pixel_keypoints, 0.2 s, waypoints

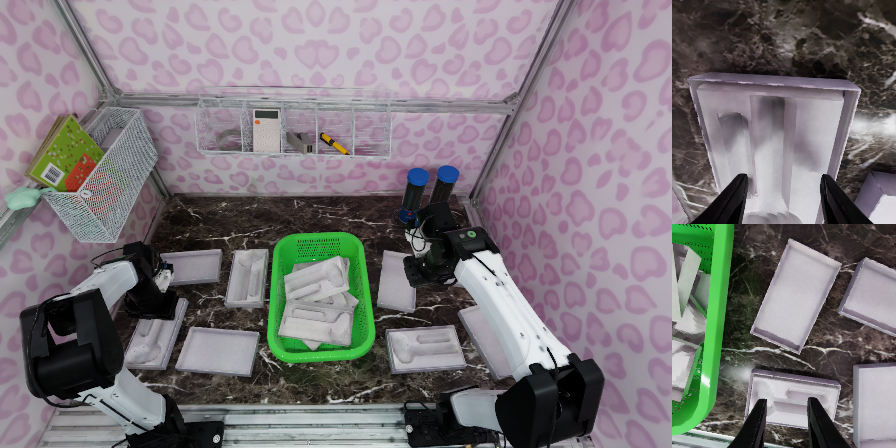R 193 123 771, -8 37 93, 97 -16 15, 28. L -466 245 869, -13 62 77, 99 9 10, 53. Camera 876, 1 -64 -77

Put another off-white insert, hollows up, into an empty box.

R599558500569580499591575501 L315596467337631466319627472
